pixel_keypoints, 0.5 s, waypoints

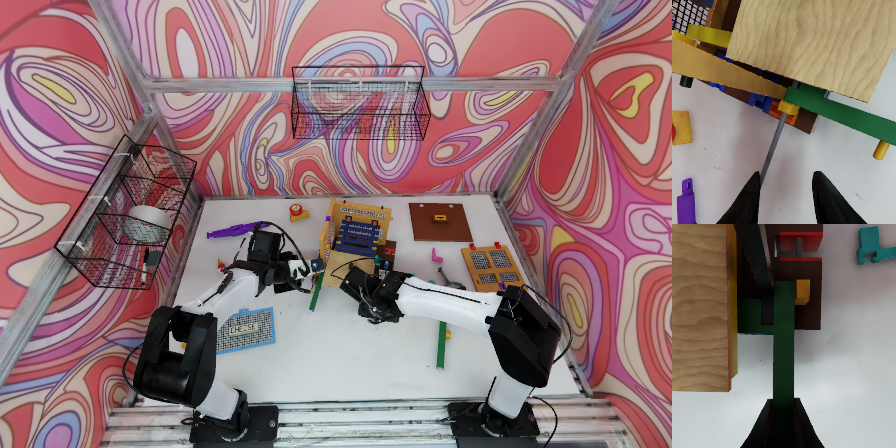R 115 228 881, 8 29 95, 98 17 -13, 14. L -106 139 923, 40 13 91, 18 96 -22, 35. Camera 905, -1 -63 -77

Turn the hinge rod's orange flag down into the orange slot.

R544621500538623499545625501 L426582512461580502446557512
